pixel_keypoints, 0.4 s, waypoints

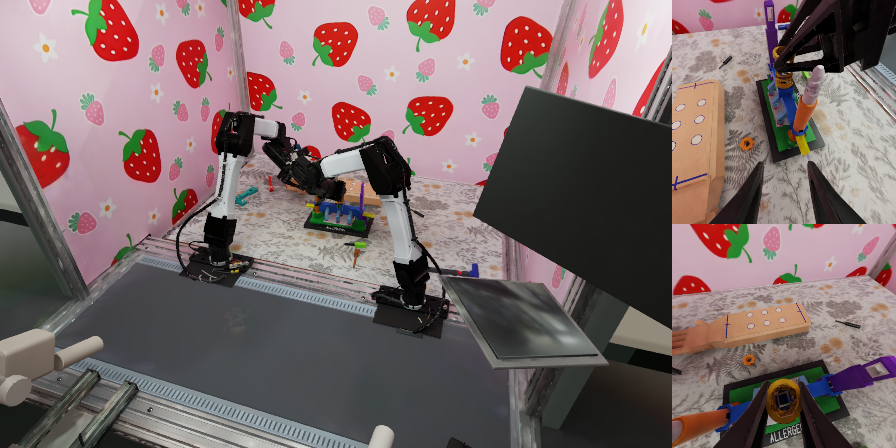R 13 -116 1426, 44 -1 90, 86 29 -42, 30. L -110 -143 1501, 69 72 -4, -54 48 -69, 45. Camera 872, 0 -82 -58

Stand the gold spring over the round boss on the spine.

R487446501495446503512454499 L447405500463447498476434502
